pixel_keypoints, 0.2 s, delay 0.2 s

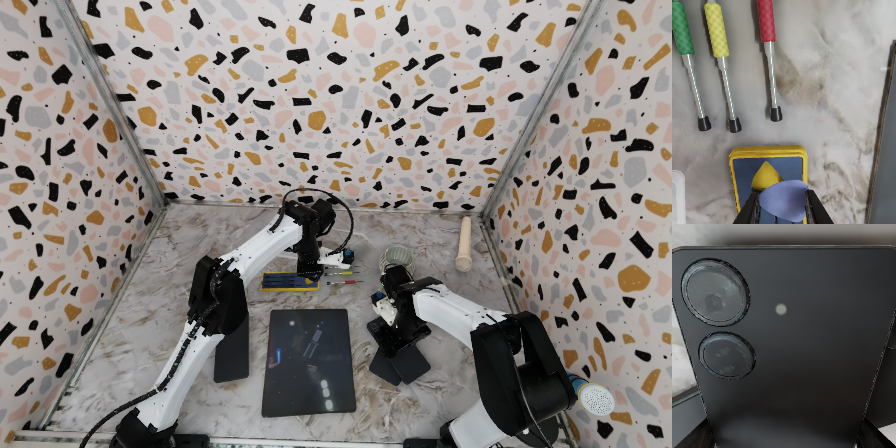R 157 303 821, -3 67 74, 86 -36 36, 80. L -58 142 916, 12 66 74, 2 74 -67, 28. Camera 831, 3 -68 -74

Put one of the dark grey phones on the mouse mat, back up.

R571646496550690500574667492 L469544496476590499476573493
